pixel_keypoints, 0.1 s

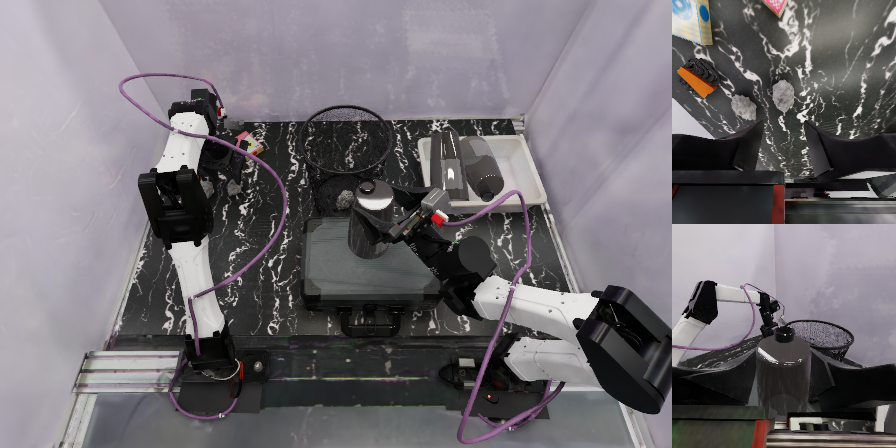R 71 -50 684, -67 -74 0, 70 -64 33, 77. L -300 -130 987, 7 29 95, 98 16 -12, 66. Camera 855, -2 -51 -86

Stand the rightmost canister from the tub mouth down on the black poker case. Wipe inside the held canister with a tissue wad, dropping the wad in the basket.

R578529508527473520546448501 L374400500406434501379427500
